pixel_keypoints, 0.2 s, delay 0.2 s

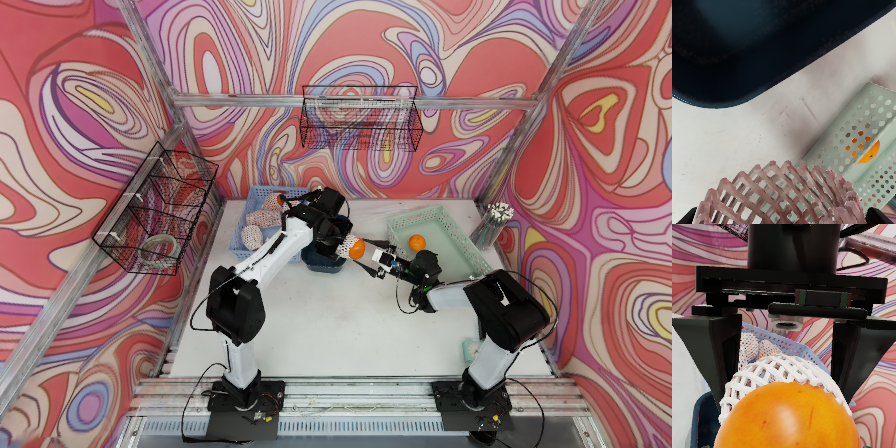R 77 82 821, -90 -38 20, 41 -90 12, 64. L 18 61 855, 36 32 88, 44 -89 14, 72. Camera 882, 0 -64 -77

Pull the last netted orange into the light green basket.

R577574429532567464542532466 L488511504508508504497543507
